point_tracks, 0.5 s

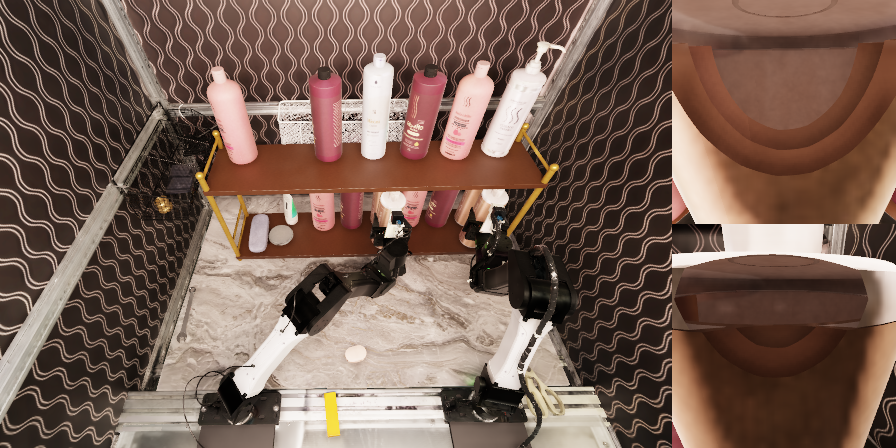R 467 -33 963, 22 -81 55, 97 17 -15, 73. L 164 -21 963, -2 -82 57, 100 0 3, 73. Camera 907, -2 -63 -78
0: (485.9, 245.7, 0.898)
1: (468.9, 211.1, 0.970)
2: (499.7, 215.9, 0.956)
10: (392.9, 250.4, 0.894)
11: (402.9, 217.2, 0.964)
12: (373.5, 217.3, 0.962)

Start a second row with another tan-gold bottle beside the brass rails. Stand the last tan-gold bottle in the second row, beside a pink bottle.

0: (486.9, 244.8, 0.902)
1: (476.5, 211.4, 0.971)
2: (493.7, 214.1, 0.964)
10: (392.0, 249.3, 0.900)
11: (395.9, 216.3, 0.968)
12: (379.4, 216.5, 0.968)
